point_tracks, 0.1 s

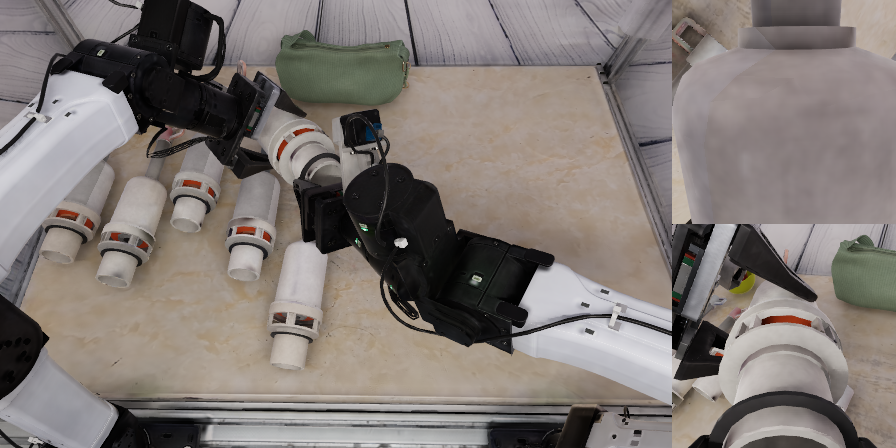R -12 -50 526, -47 -51 72, 88 -25 40, 63. L -73 -121 598, 68 11 73, 48 -82 -32, 72. Camera 695, -1 -47 -88
0: (380.2, 234.2, 0.440)
1: (295.2, 190.5, 0.510)
2: (356.0, 175.8, 0.543)
10: (205.9, 110.7, 0.511)
11: (298.2, 107.2, 0.584)
12: (269.2, 165.2, 0.613)

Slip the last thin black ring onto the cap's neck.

0: (369.3, 232.2, 0.459)
1: (296.1, 185.5, 0.531)
2: (343.9, 173.8, 0.556)
10: (206.0, 110.7, 0.511)
11: (295.4, 112.9, 0.586)
12: (272.0, 159.9, 0.610)
